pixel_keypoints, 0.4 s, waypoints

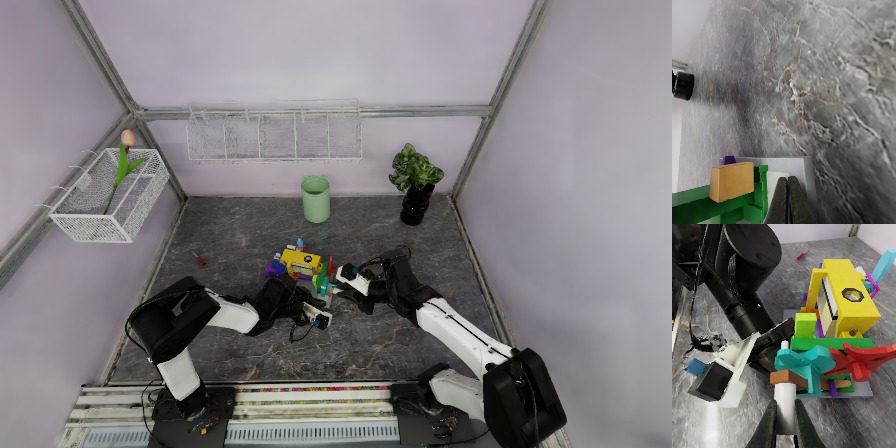R 16 186 785, -84 13 52, 25 -76 60, 14. L -45 249 899, 74 9 67, -24 96 13, 0. Camera 878, 0 -63 -77

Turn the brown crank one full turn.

R545605502504613504506600498 L452627504483626507484618508
